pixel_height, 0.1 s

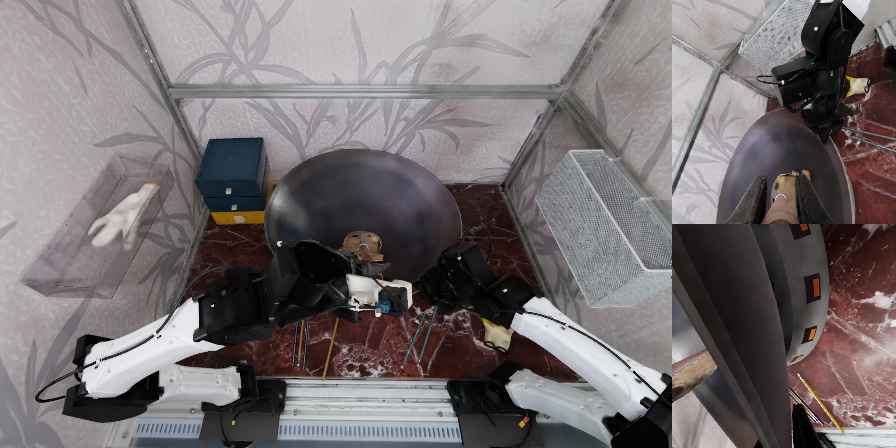R 200 718 341, -46 78 43, 36 61 -71, 6. L 74 464 245, 81 38 45, 7 70 -71, 19. Camera 881, -1 80 60, 100 1 0

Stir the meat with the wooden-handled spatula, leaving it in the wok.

R418287163500500500494 L381277410493498510481
